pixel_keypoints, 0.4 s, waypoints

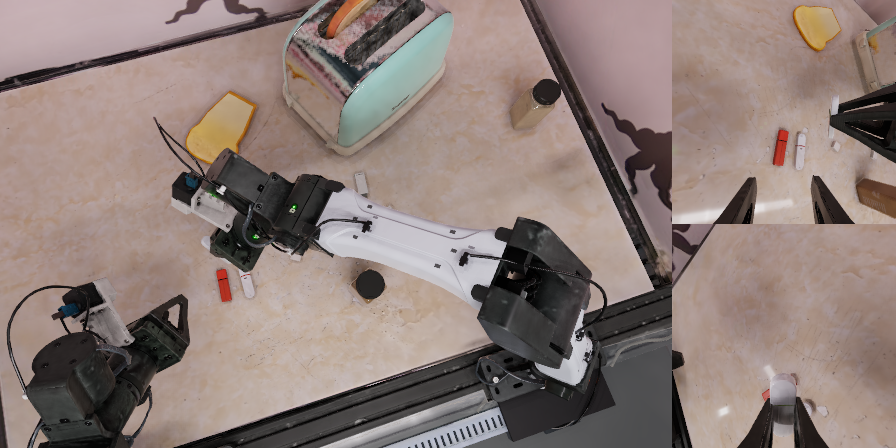R -178 35 661, -65 31 69, 30 -73 62, 16. L -238 124 616, 13 -52 85, 79 -46 -40, 38. Camera 750, 1 -22 -97

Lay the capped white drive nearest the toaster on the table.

R417527507409557562420549537 L292731489357617482330638491
